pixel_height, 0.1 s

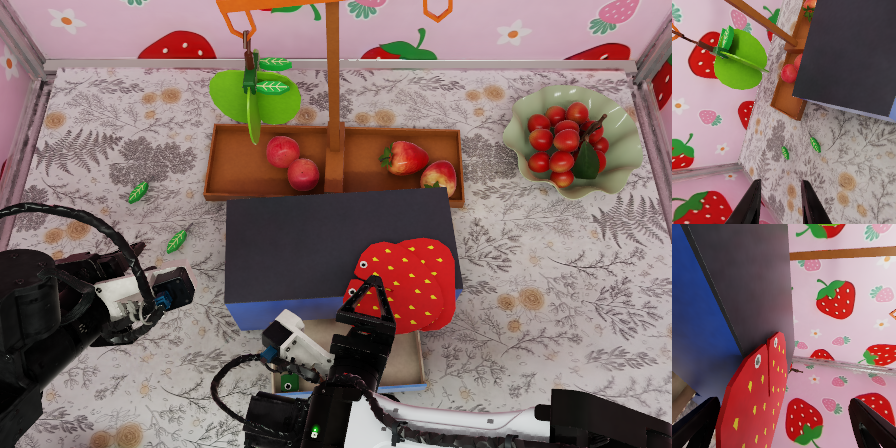R 35 696 214, 22 25 94, 8 -97 23, 95. L -230 605 240, 28 57 77, 29 71 -64, 30. Camera 867, -1 90 43, 100 1 0

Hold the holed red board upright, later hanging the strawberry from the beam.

R374313173500503498500 L139263262500500500499
